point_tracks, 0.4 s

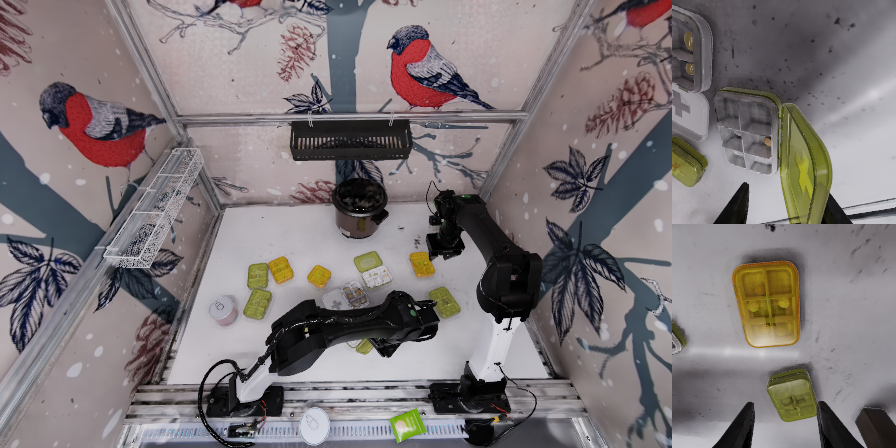R 337 109 903, 2 66 75, 100 -6 3, 42. L 104 329 796, -23 46 86, 67 72 -20, 42. Camera 887, -1 -65 -76
0: (448.7, 234.1, 0.813)
1: (428.9, 257.8, 0.903)
2: (447.3, 256.6, 0.904)
10: (388.0, 332.3, 0.693)
11: (379.1, 345.9, 0.790)
12: (364.3, 328.8, 0.802)

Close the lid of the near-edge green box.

0: (448.7, 234.2, 0.814)
1: (428.9, 257.8, 0.903)
2: (447.3, 256.6, 0.905)
10: (375.9, 319.8, 0.692)
11: (370.1, 335.7, 0.787)
12: (353.8, 320.1, 0.799)
